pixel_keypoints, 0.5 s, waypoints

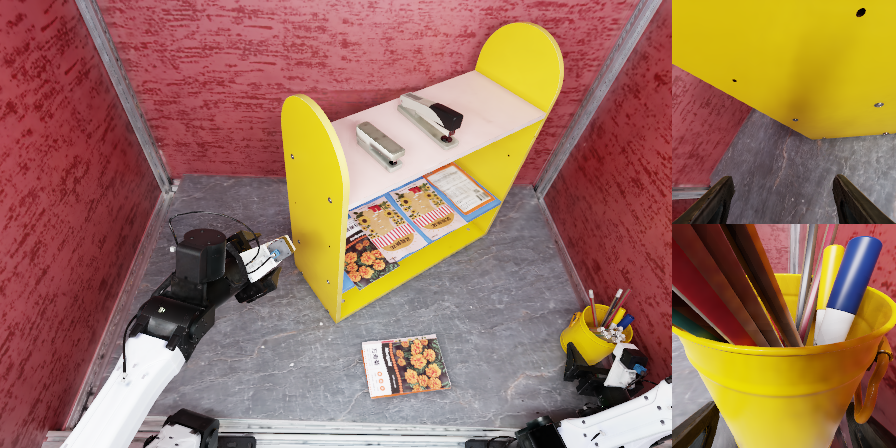R 566 280 859, 11 -65 75, 99 10 -6, 88. L -136 58 746, 40 -30 87, 50 86 7, 67. Camera 871, 2 -64 -77

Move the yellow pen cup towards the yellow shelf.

R777772501739688499770693503 L389585500442576500417514499
